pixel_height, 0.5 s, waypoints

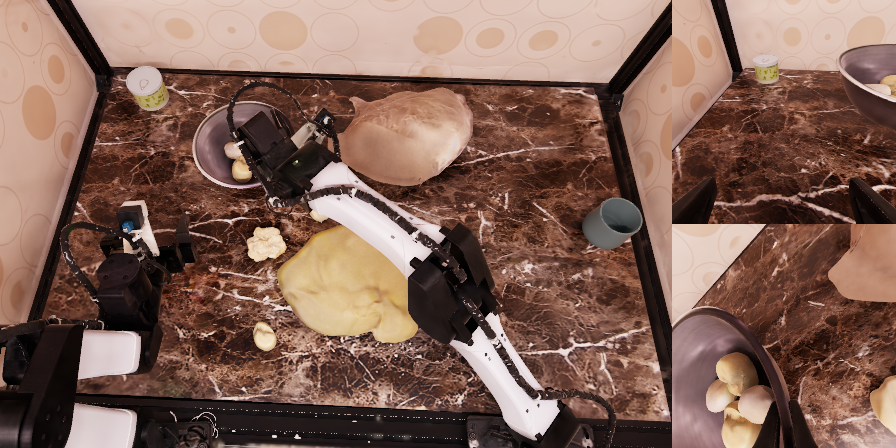R -91 752 473, -12 76 64, 76 48 -43, 8. L -314 765 354, -11 27 96, 99 4 10, 95. Camera 866, 0 91 42, 100 0 0

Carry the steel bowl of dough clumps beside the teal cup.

R343174138498499498492 L174253068458480482500
